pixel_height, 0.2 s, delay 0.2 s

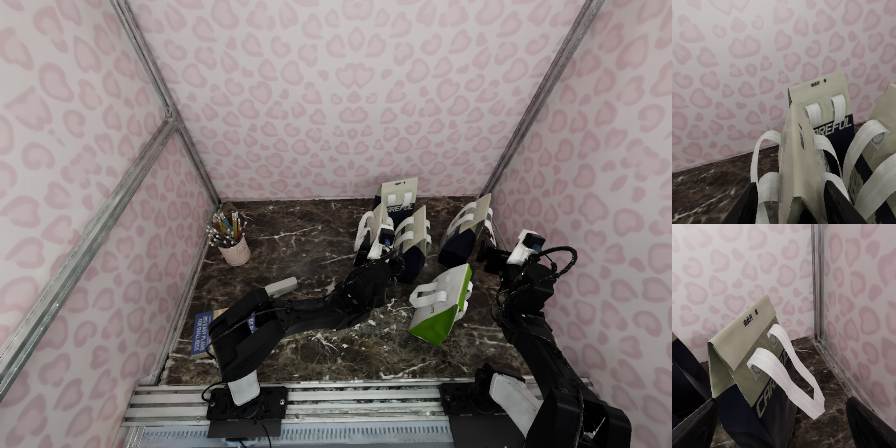R 456 640 451, 17 8 98, 97 14 -18, 89. L 105 616 457, 14 3 99, 98 16 -14, 46. Camera 877, -1 77 63, 100 1 0

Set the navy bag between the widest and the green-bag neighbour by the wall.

R502243237 L379232260500504499499
